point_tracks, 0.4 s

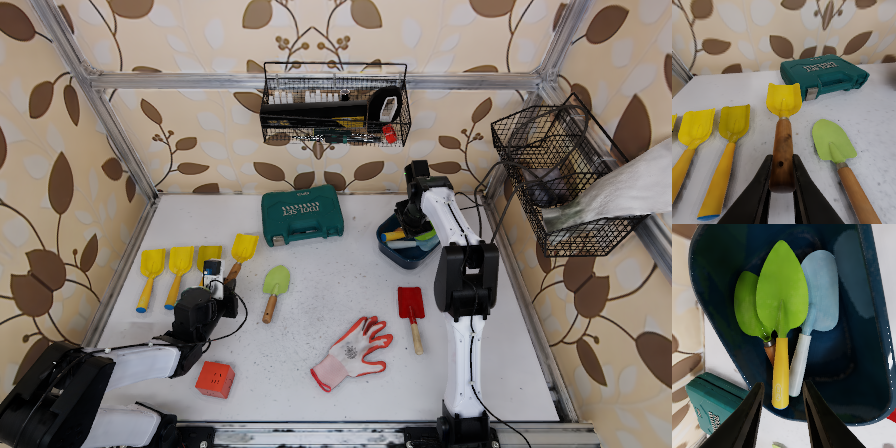R 202 12 1028, -3 37 93, 34 88 -34, 41. L -272 150 916, 12 -45 89, 99 10 -9, 21. Camera 889, -1 -64 -76
0: (417.0, 211.1, 0.916)
1: (402.8, 218.7, 1.038)
2: (411.4, 237.6, 1.017)
10: (207.7, 314.7, 0.809)
11: (236.4, 284.0, 0.914)
12: (220.6, 282.1, 0.917)

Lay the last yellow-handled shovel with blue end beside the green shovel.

0: (423.2, 209.8, 0.930)
1: (408.0, 216.9, 1.052)
2: (415.9, 236.2, 1.032)
10: (200.3, 320.0, 0.809)
11: (223.3, 292.0, 0.921)
12: (215.6, 291.5, 0.922)
